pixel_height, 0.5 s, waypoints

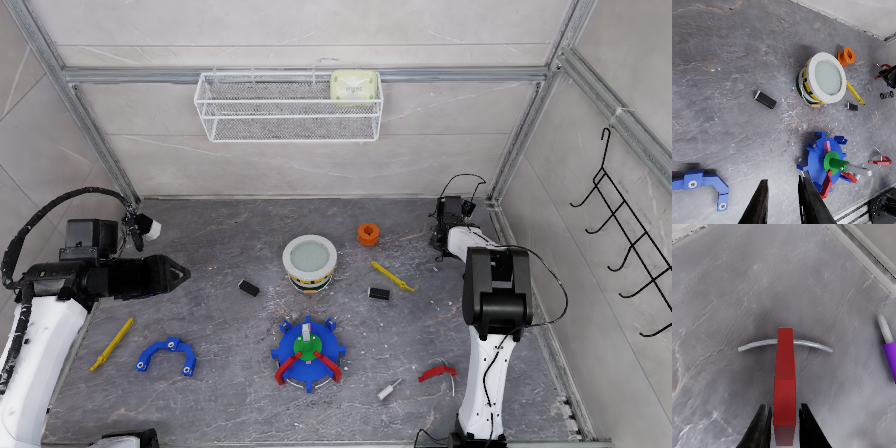R 331 851 656, 34 79 51, 83 0 -56, 21. L -308 638 413, 41 74 53, 89 -45 -7, 20. Camera 885, 0 76 65, 100 0 0

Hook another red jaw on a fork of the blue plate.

R452244035500499500496 L179276248500500500501
